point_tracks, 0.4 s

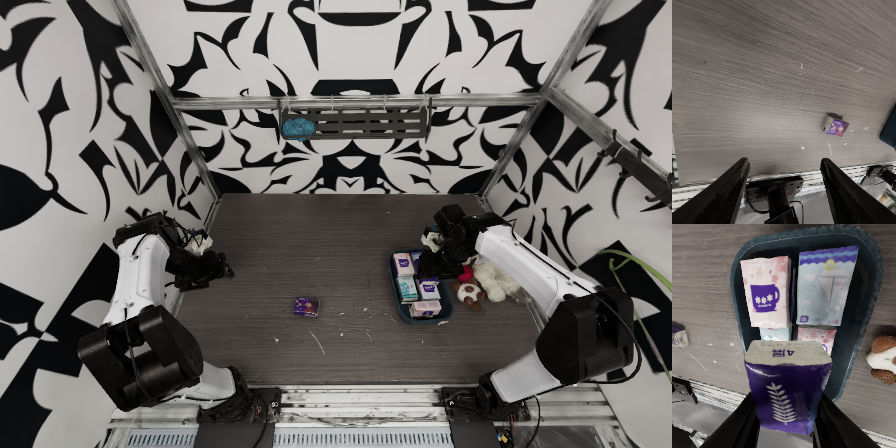R 261 149 739, -22 59 78, 97 9 21, 41. L -318 148 694, 28 47 84, 93 -36 -11, 70. Camera 801, 0 -63 -78
0: (451.2, 255.2, 0.646)
1: (417.6, 275.5, 0.733)
2: (436.8, 276.5, 0.746)
10: (183.0, 263.7, 0.594)
11: (232.4, 273.4, 0.689)
12: (202.9, 284.6, 0.699)

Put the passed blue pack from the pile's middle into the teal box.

0: (450.1, 260.5, 0.656)
1: (426.6, 282.4, 0.748)
2: (443.6, 281.5, 0.751)
10: (170.1, 269.4, 0.581)
11: (215.4, 281.0, 0.688)
12: (180.6, 290.2, 0.681)
